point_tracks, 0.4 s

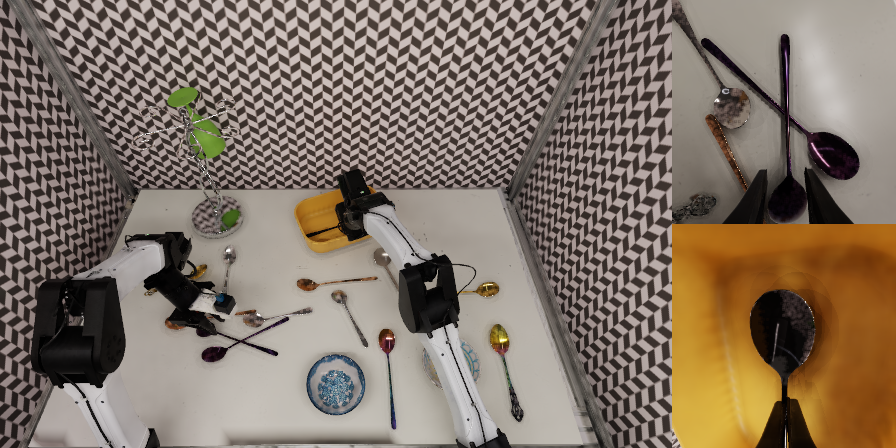R 32 -1 1096, -16 13 98, 34 94 -7, 5. L -270 225 893, 45 71 54, -32 69 -65, 28. Camera 889, 0 -62 -78
0: (356.8, 217.0, 0.978)
1: (346.2, 219.4, 1.097)
2: (349.3, 227.7, 1.095)
10: (180.1, 291.3, 0.828)
11: (210.0, 333.8, 0.877)
12: (221.0, 315.3, 0.909)

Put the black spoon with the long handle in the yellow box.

0: (357.0, 215.2, 0.971)
1: (346.5, 217.8, 1.089)
2: (349.0, 224.6, 1.088)
10: (180.1, 291.3, 0.828)
11: (210.0, 333.7, 0.877)
12: (220.9, 315.5, 0.908)
